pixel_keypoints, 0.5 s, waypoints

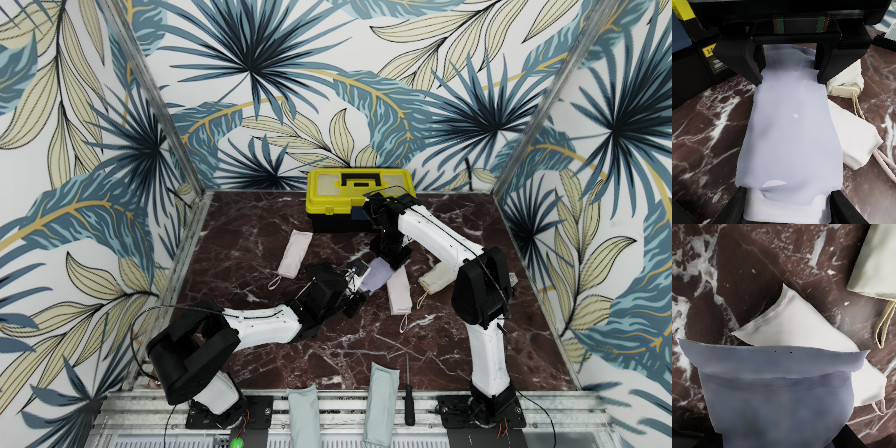R 153 114 905, 6 60 80, 68 56 -47, 55. L 67 174 855, 61 -16 78, 70 56 -43, 52. Camera 881, 1 -62 -78

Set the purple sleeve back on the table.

R554525498546553489556564510 L445668420484641440475630420
